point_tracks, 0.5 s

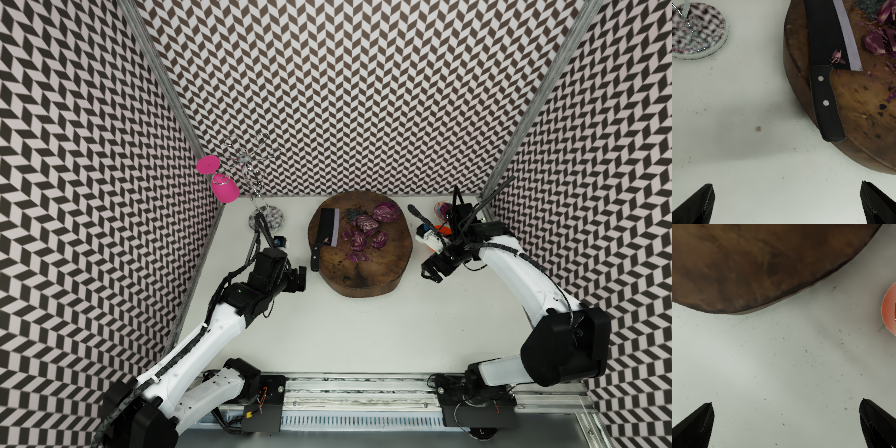R 294 123 816, -18 42 89, 75 -52 39, 93. L -140 135 806, 15 -13 98, 99 6 -14, 93. Camera 882, -2 -62 -78
0: (457.9, 252.2, 0.709)
1: (422.8, 276.8, 0.793)
2: (446.2, 254.5, 0.838)
10: (272.8, 284.0, 0.688)
11: (306.9, 271.7, 0.798)
12: (269.7, 268.5, 0.814)

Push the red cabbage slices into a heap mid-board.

0: (466.3, 256.7, 0.690)
1: (428.7, 281.0, 0.774)
2: (452.2, 257.7, 0.820)
10: (272.8, 284.0, 0.688)
11: (307.1, 271.6, 0.798)
12: (269.6, 268.5, 0.814)
